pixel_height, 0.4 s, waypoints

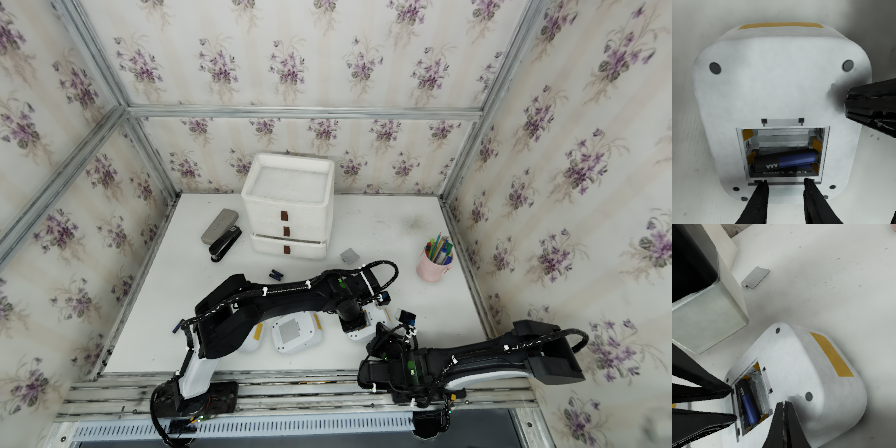R 155 819 304, -14 48 87, 90 43 -8, 0. L 87 830 328, 29 95 8, 27 -1 -96, 21. Camera 882, 3 77 64, 100 -3 0

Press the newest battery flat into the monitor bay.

R380327063498500499500 L358318055502498497499
